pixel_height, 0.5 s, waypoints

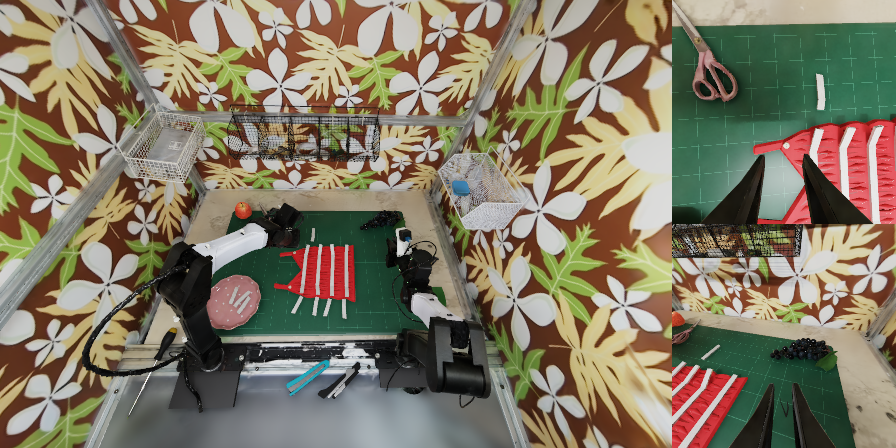R 214 724 468, -25 21 94, 97 0 26, 20. L -160 783 503, 5 89 46, 100 -4 -4, 36. Camera 880, 2 80 60, 100 -2 0

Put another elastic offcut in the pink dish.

R391241156500500500499 L309234046498494505500
